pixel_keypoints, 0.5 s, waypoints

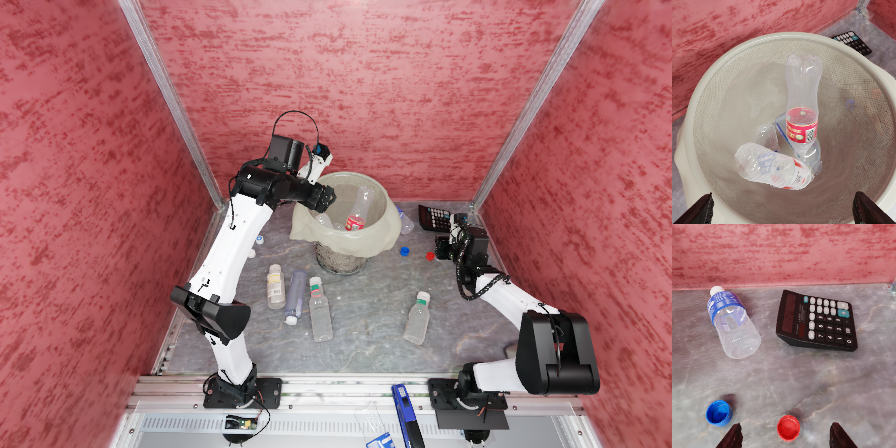R 361 48 897, 0 -36 93, 100 2 1, 44. L -40 -84 724, 46 -3 89, 79 47 -39, 76. Camera 882, 1 -64 -77

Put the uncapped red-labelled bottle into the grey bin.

R624547500598521500619522500 L457446498500465496471440500
